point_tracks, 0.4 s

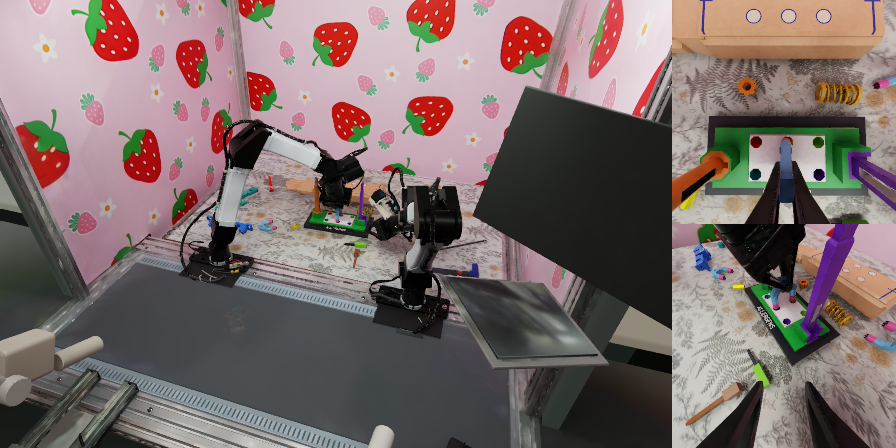R 128 12 1364, -56 12 82, 74 -39 55, 45. L 10 -59 1469, 13 45 88, 96 15 -22, 12. Camera 872, 0 -82 -58
0: (400.6, 223.3, 1.265)
1: (368.5, 231.8, 1.346)
2: (382.1, 224.0, 1.382)
10: (334.1, 189.3, 1.363)
11: (343.2, 207.8, 1.466)
12: (334.4, 206.6, 1.473)

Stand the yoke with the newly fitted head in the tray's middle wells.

0: (400.6, 223.3, 1.265)
1: (368.4, 231.8, 1.346)
2: (382.1, 224.0, 1.382)
10: (334.5, 190.4, 1.365)
11: (342.2, 208.6, 1.468)
12: (336.7, 207.8, 1.473)
